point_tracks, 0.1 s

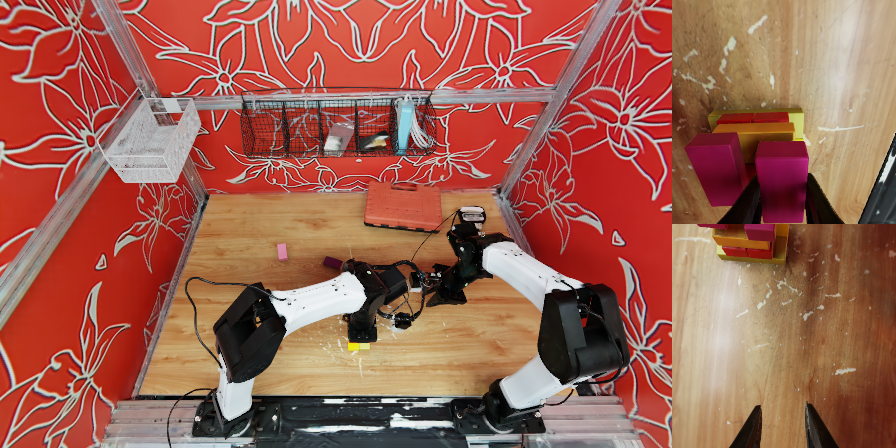R 248 199 831, -44 61 65, -11 -76 64, 33. L 62 279 796, 1 65 76, 0 76 -65, 28. Camera 869, -2 -63 -78
0: (460.1, 275.8, 0.753)
1: (431.5, 307.5, 0.814)
2: (425.6, 289.6, 0.848)
10: (362.9, 312.5, 0.705)
11: (360.8, 342.2, 0.780)
12: (359.9, 323.8, 0.811)

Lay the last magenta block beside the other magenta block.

10: (363.4, 314.2, 0.708)
11: (361.3, 340.3, 0.789)
12: (360.5, 327.2, 0.811)
